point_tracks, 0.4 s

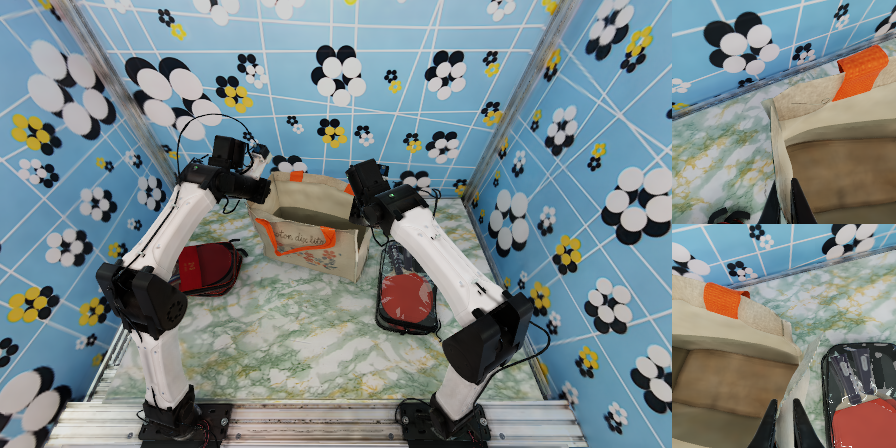R 88 -26 712, 4 -1 100, 97 22 -3, 12. L -203 -96 782, 29 -1 96, 91 31 -27, 7. Camera 798, 0 -64 -77
0: (374.2, 212.8, 0.592)
1: (363.5, 212.6, 0.713)
2: (375.3, 215.4, 0.712)
10: (240.1, 185.7, 0.668)
11: (270.0, 192.0, 0.779)
12: (262.2, 189.5, 0.786)

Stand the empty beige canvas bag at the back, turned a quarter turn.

0: (381.7, 185.6, 0.635)
1: (364.4, 190.1, 0.752)
2: (374.3, 190.7, 0.755)
10: (247.1, 177.8, 0.671)
11: (270.6, 181.2, 0.787)
12: (264.1, 180.0, 0.790)
